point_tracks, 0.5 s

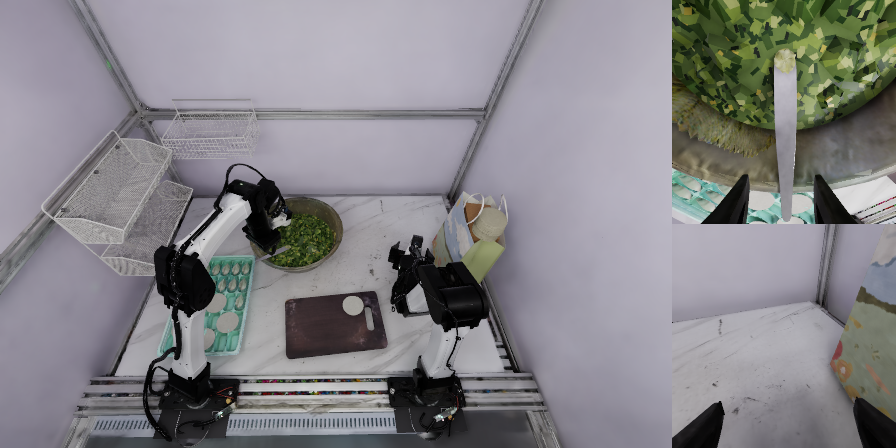R 262 83 959, 32 -59 74, 95 23 -22, 93. L -217 75 884, 2 62 78, 77 49 -41, 41. Camera 876, 0 -64 -77
0: (408.0, 273.6, 0.871)
1: (396.2, 244.1, 0.972)
2: (429.4, 252.4, 0.947)
10: (258.3, 223.8, 0.790)
11: (273.8, 252.8, 0.871)
12: (260.8, 242.6, 0.897)

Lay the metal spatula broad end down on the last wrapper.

0: (408.0, 273.6, 0.871)
1: (396.3, 244.0, 0.972)
2: (429.4, 252.4, 0.947)
10: (261.7, 223.0, 0.796)
11: (276.6, 251.7, 0.877)
12: (264.0, 241.8, 0.902)
